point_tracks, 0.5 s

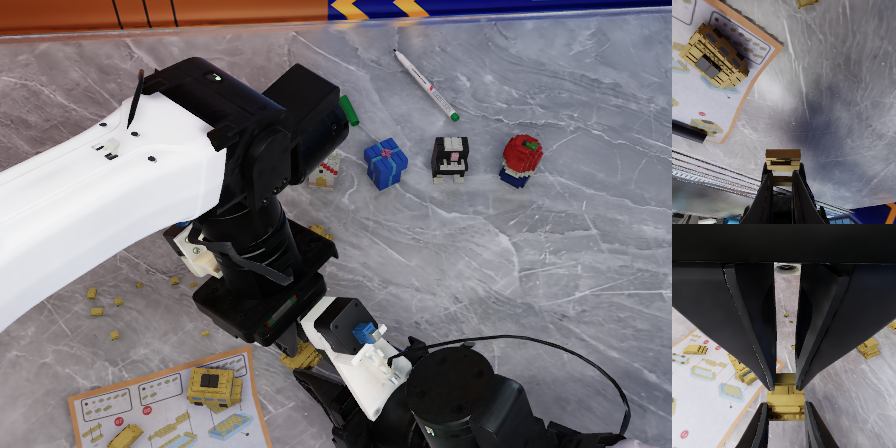R -15 123 654, -71 -26 66, 63 -65 43, 26. L -37 95 646, 20 68 70, 65 -63 43, 14. Camera 703, 2 -54 -84
0: (429.1, 429.7, 0.575)
1: (301.1, 387.6, 0.644)
2: (335.6, 348.8, 0.664)
10: (252.1, 241.7, 0.561)
11: (305.1, 322.9, 0.653)
12: (277.9, 350.9, 0.638)

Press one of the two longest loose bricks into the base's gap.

0: (429.1, 429.7, 0.575)
1: (311.0, 376.5, 0.650)
2: (326.1, 359.5, 0.658)
10: (250.6, 248.3, 0.566)
11: (300.9, 331.0, 0.656)
12: (278.2, 354.5, 0.644)
